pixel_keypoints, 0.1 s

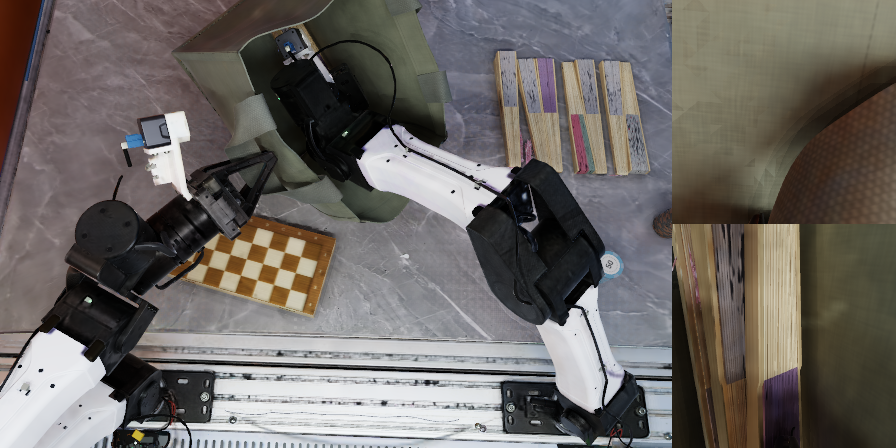R -14 -222 836, -4 -64 77, 87 -40 -29, 0. L -83 -70 620, 73 -65 24, 44 18 -88, 18. Camera 817, -1 -31 -95

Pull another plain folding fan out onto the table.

R493338500485286499496277499 L344510500431409513425407488
